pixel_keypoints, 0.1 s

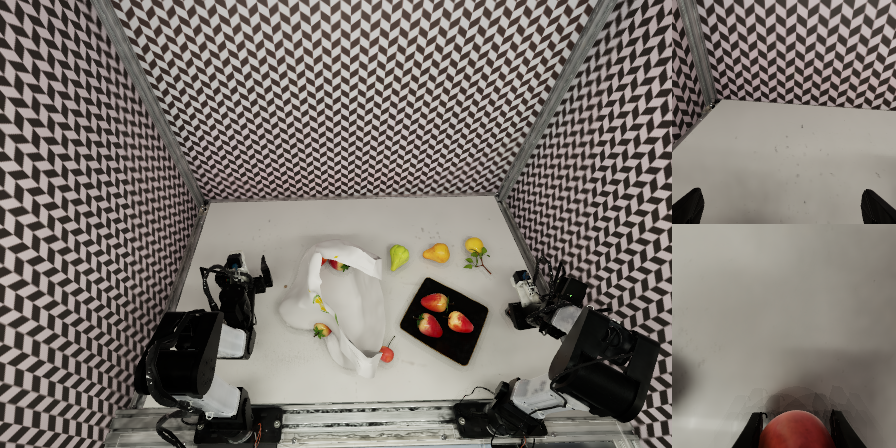R 515 250 901, 2 17 99, 99 -16 1, 37. L -251 108 883, -14 -70 70, 99 -12 7, 92. Camera 889, -2 -63 -77

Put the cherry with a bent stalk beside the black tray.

R703641500664635499689629501 L408612500
